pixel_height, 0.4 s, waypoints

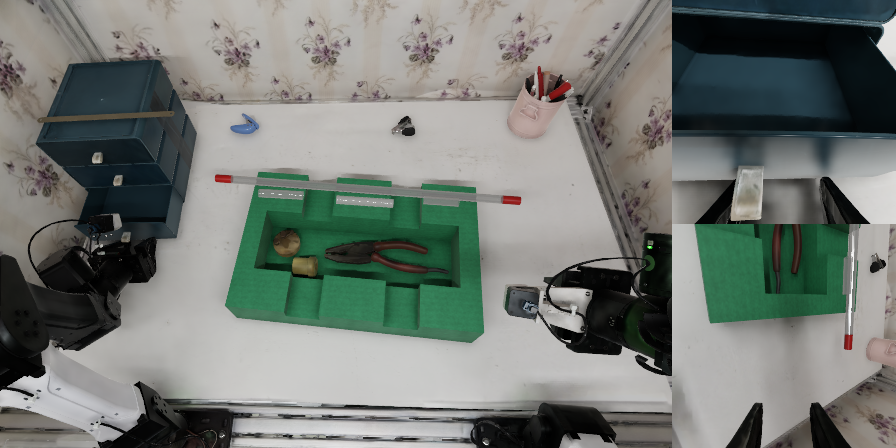R 277 545 172, -19 84 51, 14 -49 86, 32. L -441 734 353, 3 49 87, 100 -6 0, 50. Camera 748, -4 88 47, 100 4 0

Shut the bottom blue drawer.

R551295204500500500501 L132213037511494507501
